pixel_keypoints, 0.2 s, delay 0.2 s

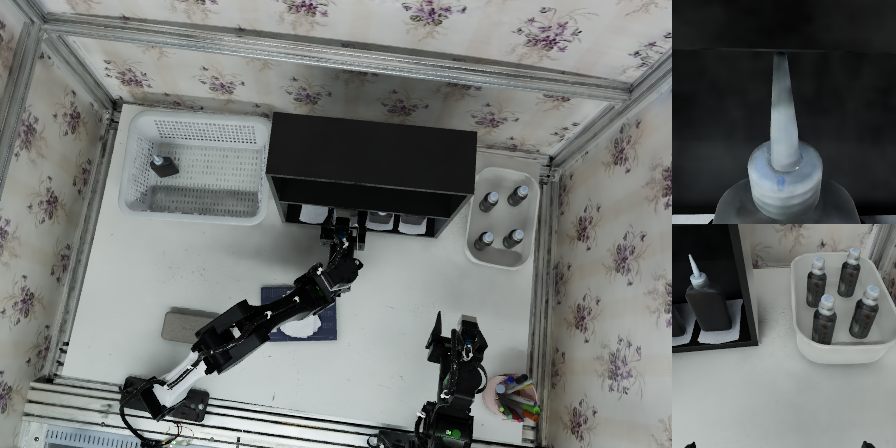R 256 206 1275, 18 -77 61, 98 20 -4, 70. L 24 -35 1406, 10 -95 31, 99 9 -5, 53. Camera 1481, 1 -23 -97

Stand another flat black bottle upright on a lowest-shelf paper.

R617723500599638500642653500 L505552523524483527497478525
